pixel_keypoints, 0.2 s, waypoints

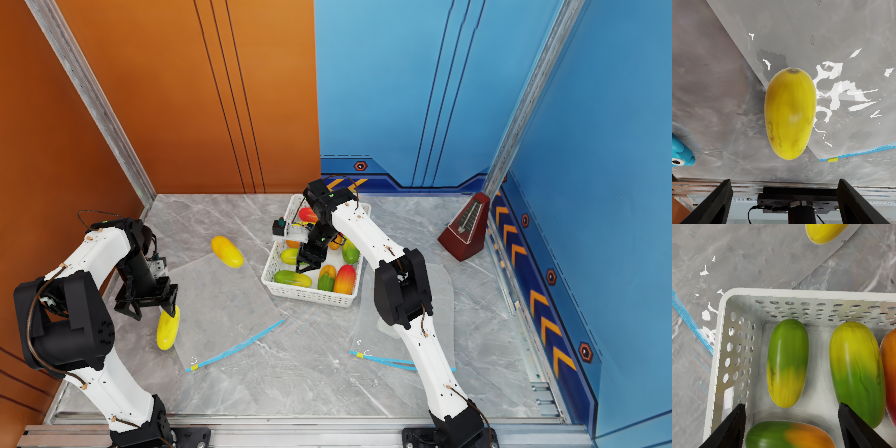R -91 96 952, -49 62 62, 8 -67 74, 68. L -434 215 857, 3 81 58, 99 -8 6, 77. Camera 890, 1 -65 -76

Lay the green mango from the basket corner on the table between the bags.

R487514494464572494469540490 L303579500343630500298636500
